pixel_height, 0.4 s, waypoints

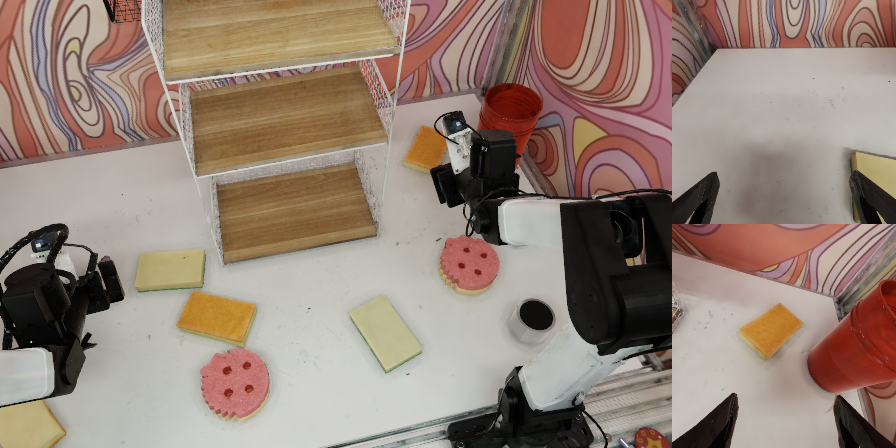R 217 661 616, -3 49 87, 93 -30 20, 68. L -426 699 422, -30 42 85, 95 6 31, 95. Camera 789, 0 81 59, 100 1 0

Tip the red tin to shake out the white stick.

R471155147476479465483
